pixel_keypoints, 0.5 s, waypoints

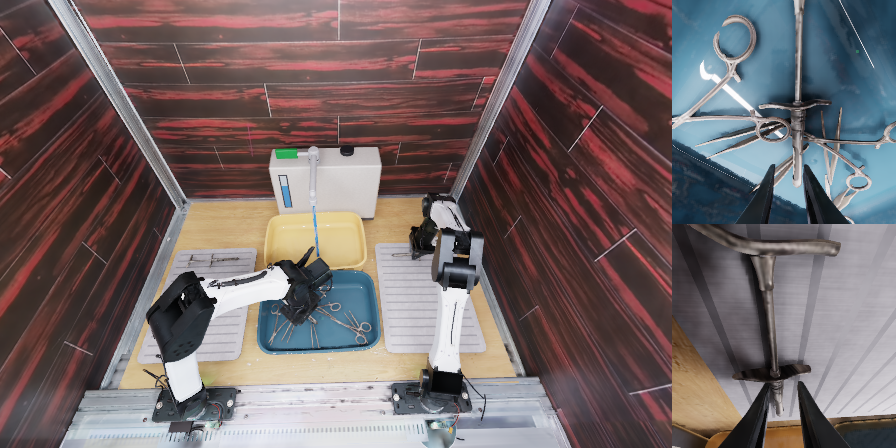R 277 106 1035, -17 66 73, 1 74 -67, 27. L -95 274 870, 4 61 79, 65 -62 44, 26. Camera 894, 0 -63 -77

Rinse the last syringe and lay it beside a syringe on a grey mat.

R596488436580512450583532445 L463614512477624515464646513
